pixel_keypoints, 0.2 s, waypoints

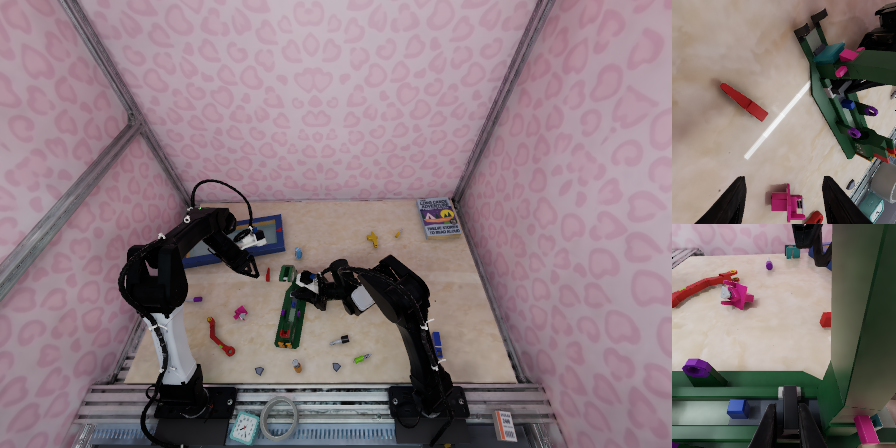R -121 232 930, -93 16 33, 9 -77 63, 16. L -274 158 914, 50 70 52, 64 11 -76, 56. Camera 884, -2 -64 -77

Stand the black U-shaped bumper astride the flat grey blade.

R499599500465613497467594504 L391536500420575504413568496
